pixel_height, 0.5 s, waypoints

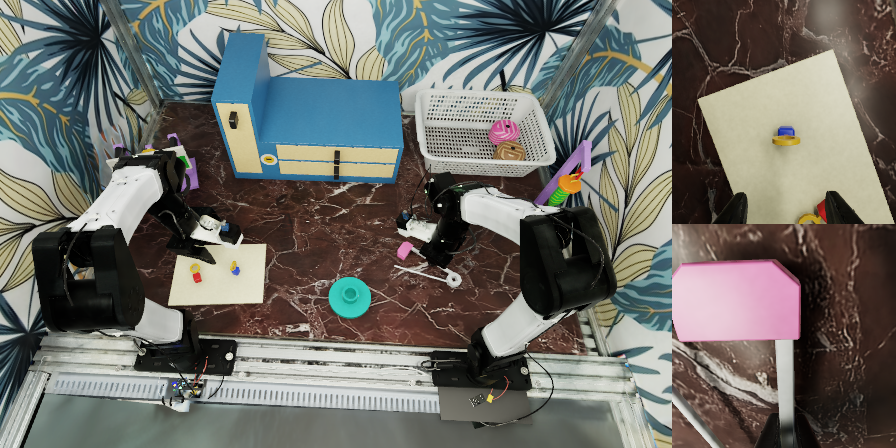R 251 828 404, -2 100 -3, 59 4 80, 6. L -241 747 383, 38 92 -11, -29 1 -96, 43. Camera 848, 2 86 52, 100 -2 0

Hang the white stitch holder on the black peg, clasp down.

R434257028501445500494 L216251101500500500501
